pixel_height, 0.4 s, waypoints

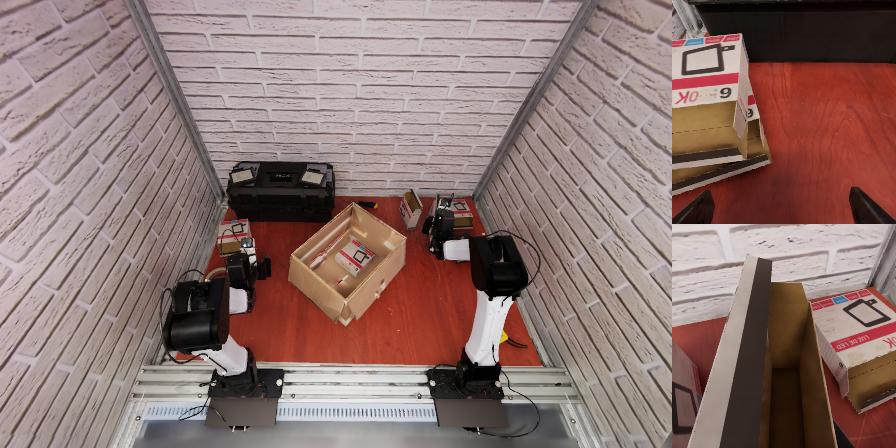R 407 813 684, 26 42 87, 96 -1 -28, 37. L -274 826 505, -8 48 88, 100 4 7, 83. Camera 893, 1 78 63, 100 -2 0

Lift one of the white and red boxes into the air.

R452198214522489531498 L260235212515524525487
